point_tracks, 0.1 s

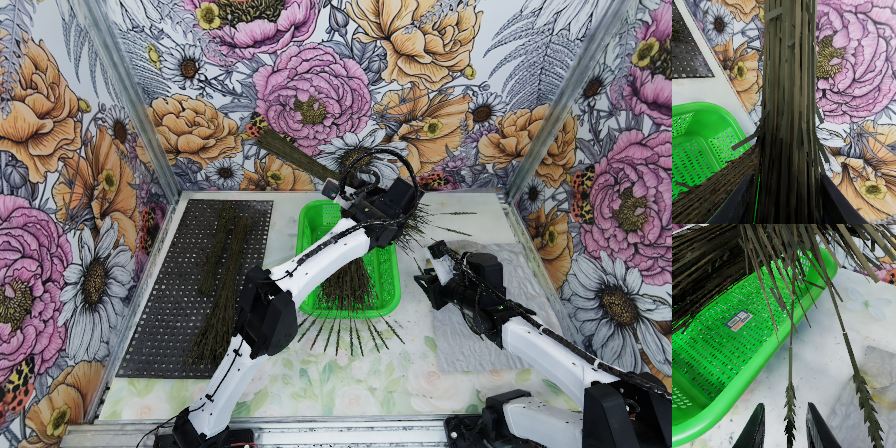R 212 127 864, -49 -19 85, 82 -42 39, 30. L 36 -80 852, -39 -48 78, 50 -83 -27, 46. Camera 865, 2 -65 -76
0: (462.2, 293.7, 0.762)
1: (415.5, 281.0, 0.854)
2: (430.3, 271.4, 0.873)
10: (374.7, 213.8, 0.758)
11: (358.2, 178.9, 0.843)
12: (344.2, 202.4, 0.861)

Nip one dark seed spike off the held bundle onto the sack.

0: (461.9, 294.8, 0.763)
1: (415.7, 282.2, 0.856)
2: (430.5, 272.7, 0.875)
10: (374.7, 213.8, 0.758)
11: (353.6, 186.8, 0.849)
12: (348.8, 194.8, 0.855)
